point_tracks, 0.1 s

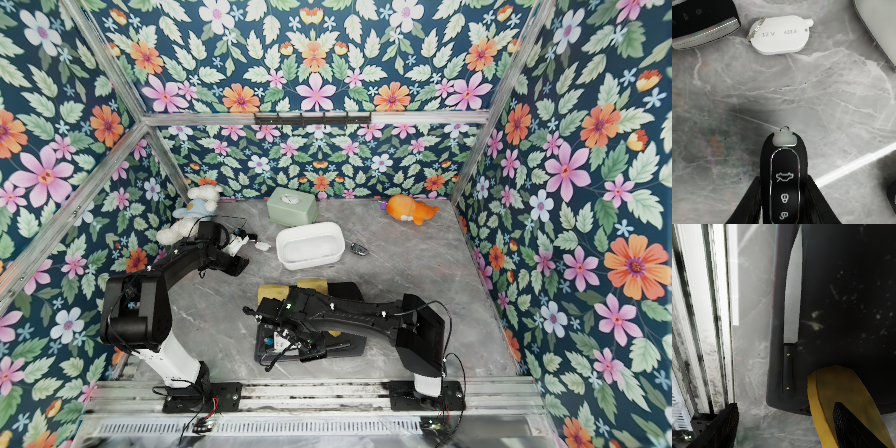R -54 322 746, 11 61 79, -17 -77 62, 67. L -338 145 961, 21 29 93, 90 32 -31, 30. Camera 889, -1 -63 -78
0: (307.3, 329.3, 0.651)
1: (318.1, 360.1, 0.719)
2: (314.0, 326.7, 0.773)
10: (218.4, 259.4, 0.850)
11: (245.0, 268.0, 0.954)
12: (233.8, 262.8, 0.969)

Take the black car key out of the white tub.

0: (307.2, 329.2, 0.651)
1: (318.1, 360.2, 0.719)
2: (314.0, 326.7, 0.773)
10: (219.9, 260.0, 0.864)
11: (245.4, 266.1, 0.971)
12: (236.9, 262.1, 0.983)
